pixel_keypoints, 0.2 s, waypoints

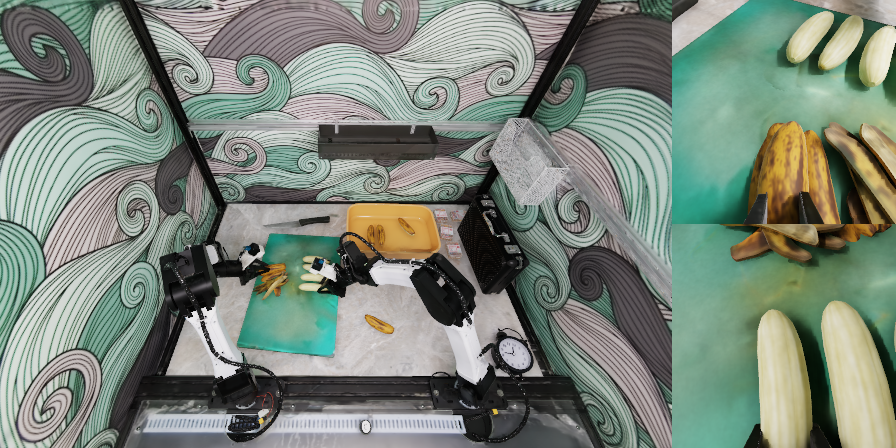R -51 221 949, -75 43 51, 14 -65 75, 23. L -255 158 986, 79 8 61, 40 69 -60, 16. Camera 892, 0 -65 -76

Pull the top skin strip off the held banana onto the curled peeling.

R512577497483604491487584503 L396566499432573495429557504
